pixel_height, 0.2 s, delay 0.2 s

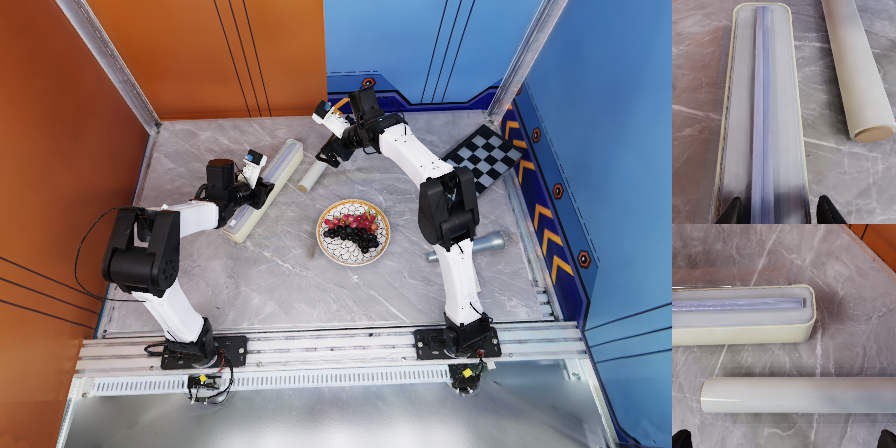R -30 752 644, -64 68 35, 49 1 87, 94. L -213 829 570, 43 58 69, 86 -2 -51, 41. Camera 900, -1 88 47, 100 1 0

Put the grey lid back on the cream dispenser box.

R329145148500500500501 L258176109500496502501
